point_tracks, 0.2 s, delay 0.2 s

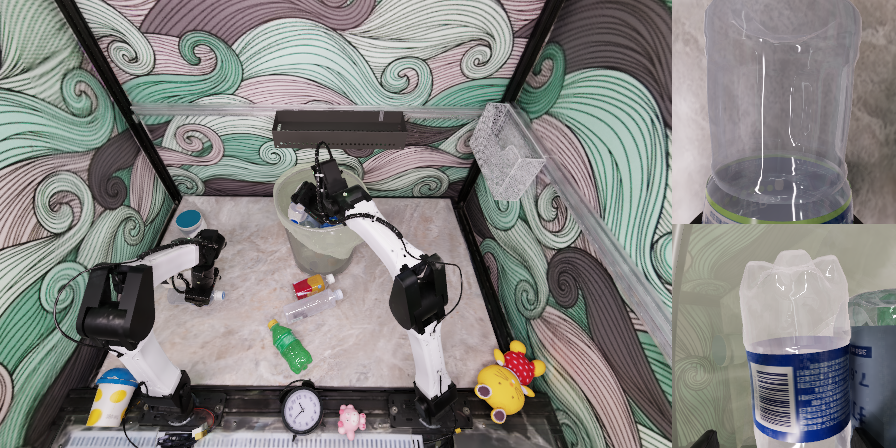R -96 -56 868, -56 -1 83, 68 58 46, 68. L -408 215 918, -33 61 72, 1 -76 65, 64. Camera 879, 0 -64 -76
0: (324.7, 202.3, 0.768)
1: (291.5, 195.1, 0.847)
2: (313.6, 213.5, 0.888)
10: (202.6, 275.4, 0.832)
11: (206.4, 282.1, 0.946)
12: (198.2, 307.5, 0.891)

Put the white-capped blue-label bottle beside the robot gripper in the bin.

0: (325.7, 201.0, 0.757)
1: (292.7, 192.4, 0.838)
2: (315.0, 210.9, 0.879)
10: (202.7, 275.4, 0.832)
11: (205.8, 284.3, 0.941)
12: (198.9, 305.0, 0.897)
